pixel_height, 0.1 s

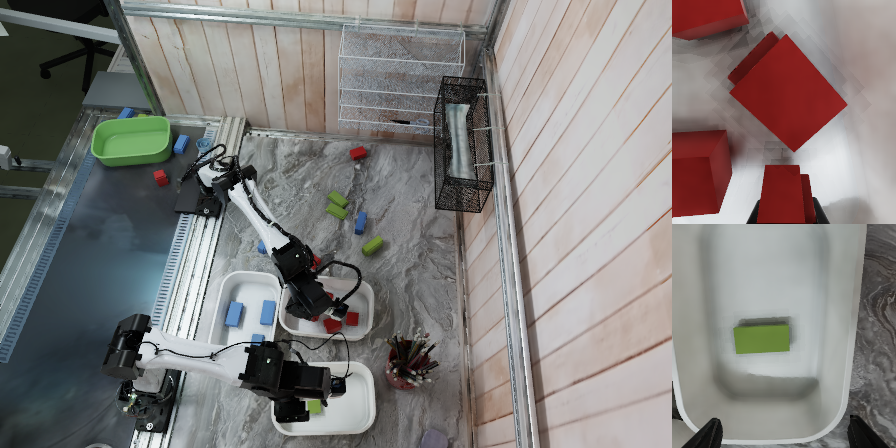R -73 1092 195, 21 98 -3, 3 -4 -100, 73. L -65 1194 431, 13 98 -15, -37 -9 -92, 23. Camera 1233, 0 86 51, 100 0 0

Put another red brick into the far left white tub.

R301399141500500500499 L312314045499499498487
